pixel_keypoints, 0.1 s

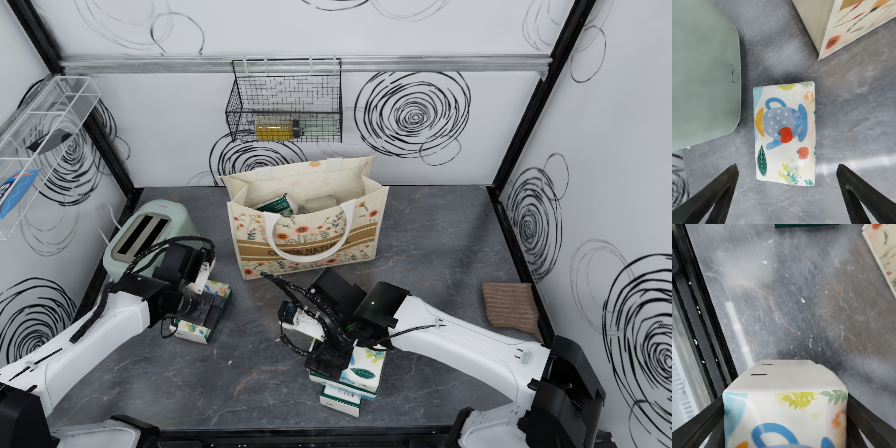R -27 238 748, -39 49 78, 31 -73 61, 85. L -310 177 848, -9 24 97, 95 33 1, 94. Camera 879, 1 -64 -77

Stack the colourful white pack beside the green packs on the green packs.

R513657499477724494496644503 L344616500386633500335606500
